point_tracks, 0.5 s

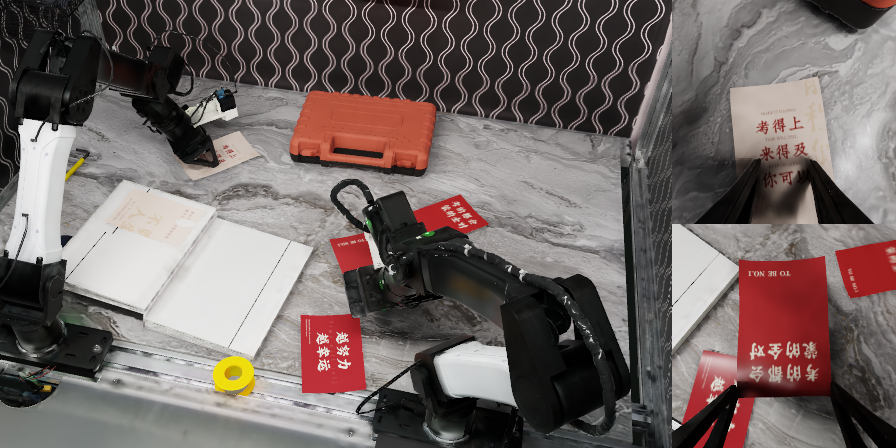R 73 106 1143, -15 26 95, 96 -20 20, 91. L -248 -136 1467, 46 47 76, 42 64 -65, 50. Camera 938, 0 -72 -70
0: (401.9, 278.2, 1.029)
1: (348.9, 301.5, 1.132)
2: (418.0, 285.9, 1.155)
10: (169.8, 118.8, 1.376)
11: (214.0, 164.6, 1.444)
12: (202.9, 143.8, 1.490)

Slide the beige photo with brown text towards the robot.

0: (370.1, 269.3, 1.027)
1: (317.3, 307.0, 1.117)
2: (379.1, 278.9, 1.156)
10: (175.0, 130.3, 1.350)
11: (219.1, 176.5, 1.420)
12: (205.2, 155.6, 1.465)
